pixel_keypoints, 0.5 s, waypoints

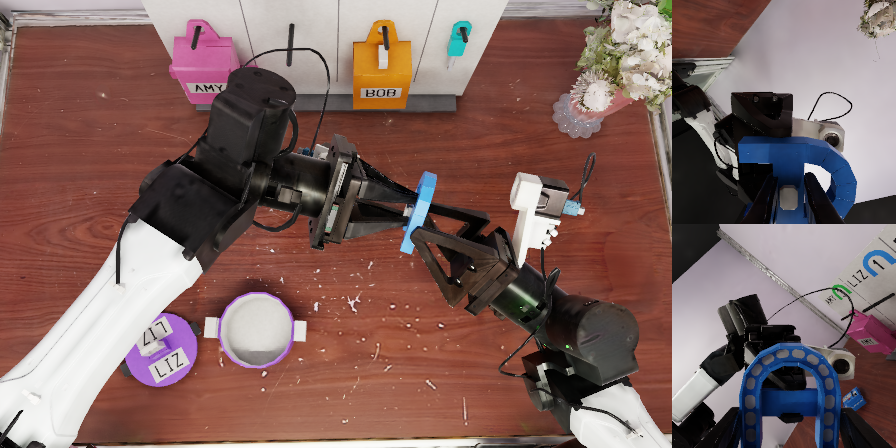R 94 -1 567, -80 -59 -9, 17 -37 91, 66. L 70 -15 565, 96 21 20, 28 -87 -41, 19. Camera 859, 1 -24 -97

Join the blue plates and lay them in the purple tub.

R678598499589512533589487467 L455440501577440493559517509
